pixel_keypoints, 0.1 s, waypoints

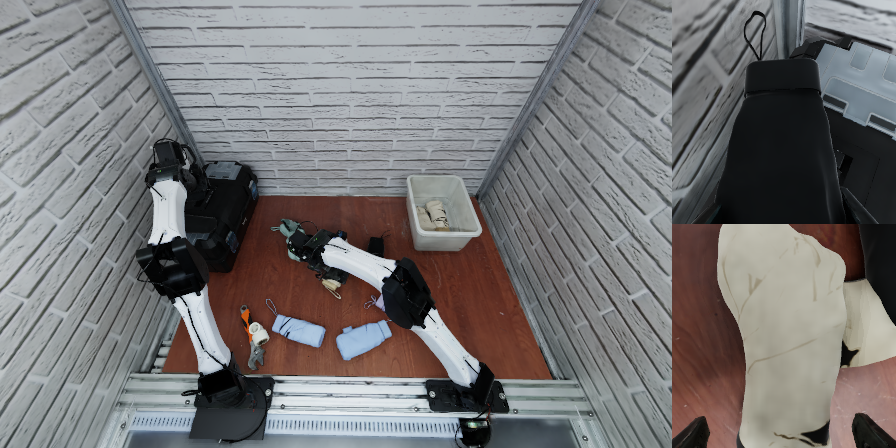R -7 151 906, 22 30 93, 89 33 -31, 87. L -476 -133 903, -27 -8 96, 92 -30 23, 59. Camera 861, -1 -62 -78

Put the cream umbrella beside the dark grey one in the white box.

R491559539484558535514578535 L354447536369450527358455538
